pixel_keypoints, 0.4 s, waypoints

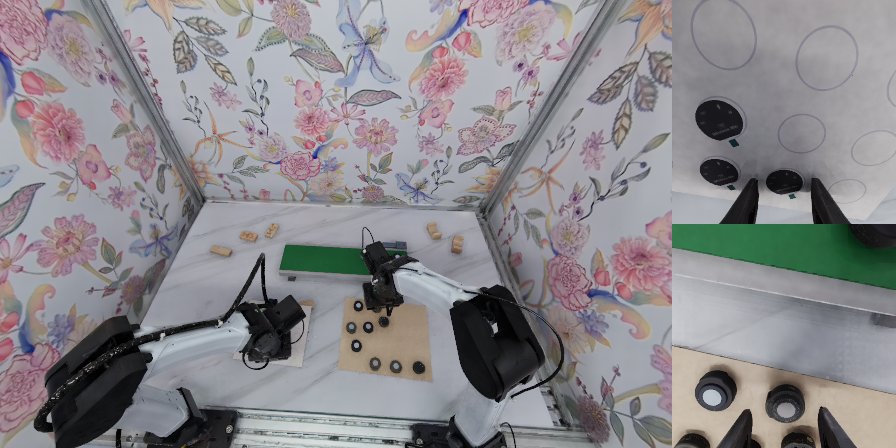R 122 229 819, -4 51 86, 99 -8 9, 45. L -161 344 749, 1 58 82, 99 -10 6, 37. Camera 809, -1 -65 -76

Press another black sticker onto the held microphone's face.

R547600518530624512553619511 L431674501450688500432692501
